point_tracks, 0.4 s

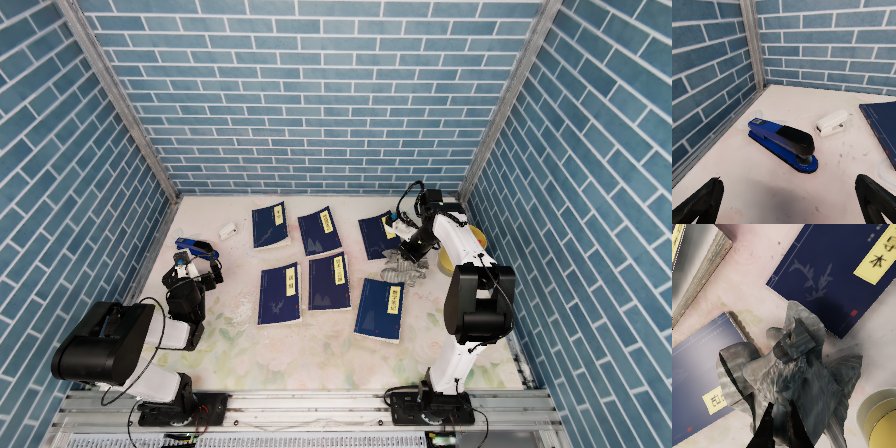R 207 95 914, -24 48 85, 71 -51 48, 9. L -415 117 898, -32 -61 72, 95 -22 23, 94. Camera 887, 1 -64 -77
0: (424.8, 238.1, 0.813)
1: (402.5, 258.6, 0.907)
2: (408.4, 253.0, 0.921)
10: (193.7, 295.8, 0.811)
11: (214.3, 259.0, 0.912)
12: (173.4, 268.9, 0.885)

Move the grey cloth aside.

0: (442.1, 254.9, 0.753)
1: (420.1, 269.3, 0.859)
2: (426.1, 267.0, 0.864)
10: (193.7, 295.8, 0.811)
11: (214.4, 259.0, 0.912)
12: (173.2, 268.9, 0.885)
